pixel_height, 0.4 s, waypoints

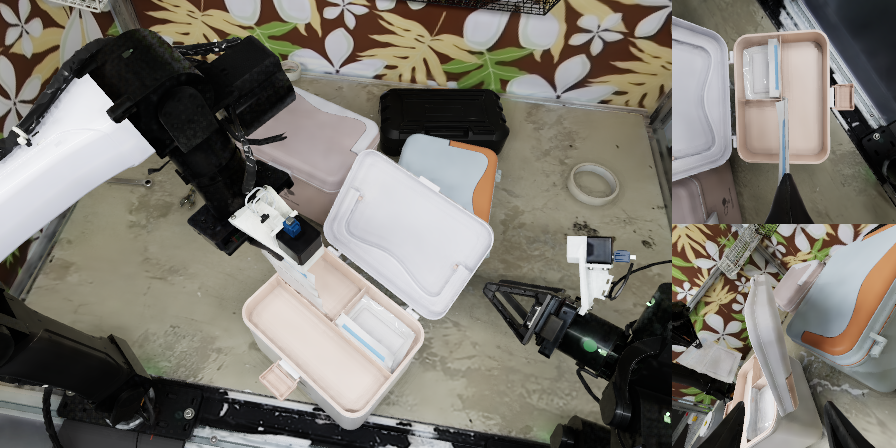R 208 560 252, -74 20 64, 54 74 40, 63. L -69 487 268, 35 91 -19, -67 10 -74, 1. Camera 755, 0 85 53, 100 0 0

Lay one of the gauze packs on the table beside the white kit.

R500291194501501500501 L275248267500500500499
